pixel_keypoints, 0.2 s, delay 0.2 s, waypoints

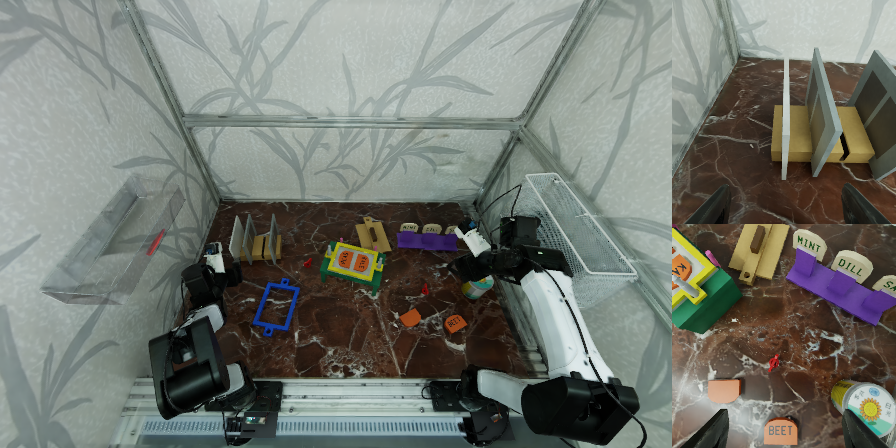R 351 108 764, -26 13 96, 90 -33 29, 72. L -354 124 886, -7 -45 89, 100 -7 5, 72. Camera 886, 1 -64 -77

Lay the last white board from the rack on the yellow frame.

R659558500613566502636549499 L378587495404548491377549491
